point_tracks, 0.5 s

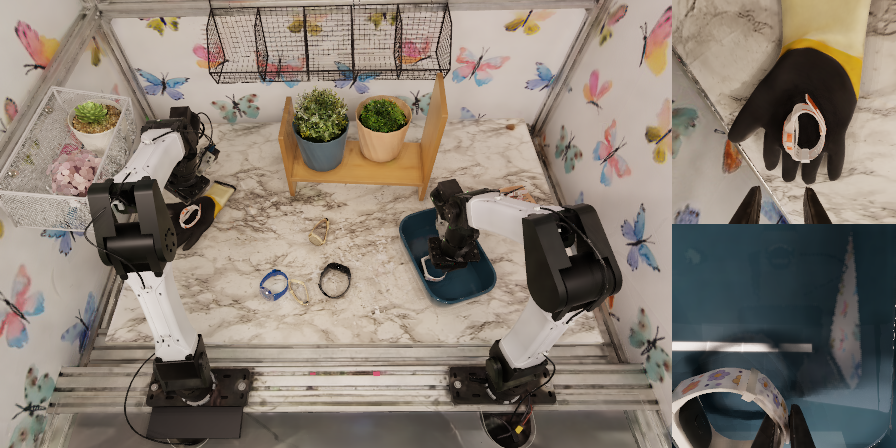R 259 101 947, 4 56 83, 100 -5 -1, 7. L -364 -66 964, -32 42 85, 83 56 3, 25. Camera 883, -2 -55 -83
0: (457.4, 240.3, 0.848)
1: (440.7, 267.4, 0.948)
2: (452.1, 266.8, 0.947)
10: (182.9, 169.2, 0.862)
11: (191.1, 201.5, 0.965)
12: (175.2, 190.8, 0.963)

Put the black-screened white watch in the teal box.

0: (456.7, 242.0, 0.856)
1: (440.7, 268.9, 0.955)
2: (449.9, 268.4, 0.955)
10: (183.0, 169.2, 0.862)
11: (191.2, 201.6, 0.965)
12: (175.1, 190.8, 0.963)
